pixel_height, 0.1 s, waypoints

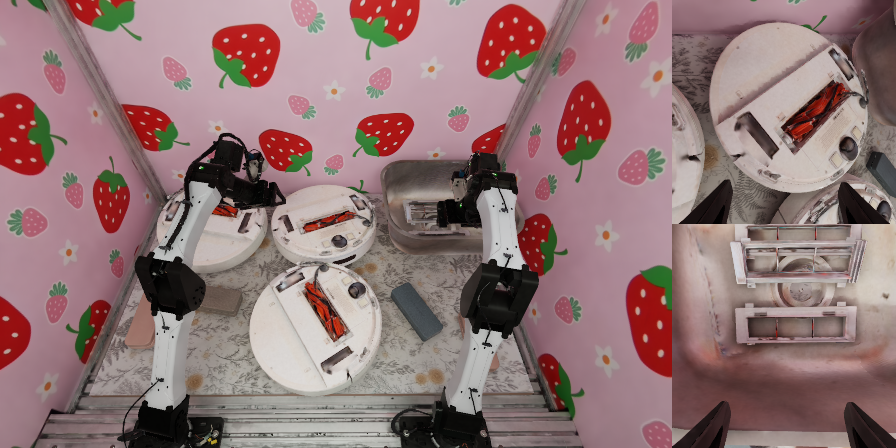R 335 708 609, -2 93 37, 100 1 2, 82. L -176 691 666, 51 76 40, 86 -43 -28, 76. Camera 908, 1 76 65, 100 -1 0

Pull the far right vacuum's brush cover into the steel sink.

R454222200501500500501 L272201217501499500501
